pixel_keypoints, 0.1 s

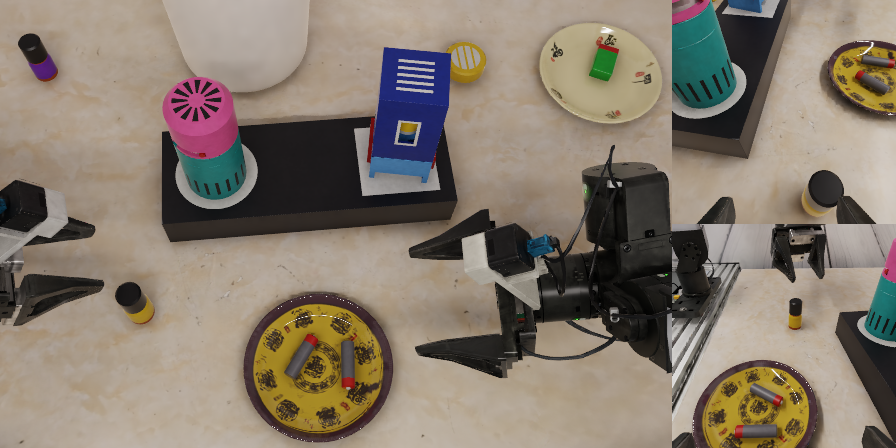R 83 67 641, -97 11 19, -2 -90 43, 88. L -242 33 685, 82 -1 57, 28 88 -39, 53. Camera 745, 2 -42 -91

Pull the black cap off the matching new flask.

R729593500596696501587533498 L123599522253636513244541511
